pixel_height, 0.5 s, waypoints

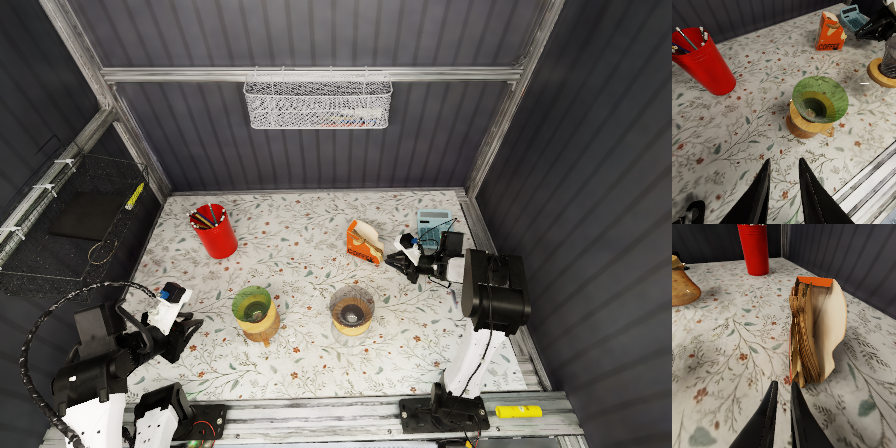R 157 816 528, -84 36 40, 42 -2 91, 14. L -321 682 285, 38 64 67, 87 -1 -49, 28. Camera 884, -1 77 63, 100 1 0

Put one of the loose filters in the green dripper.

R383255057504499502499 L193321202500500500499
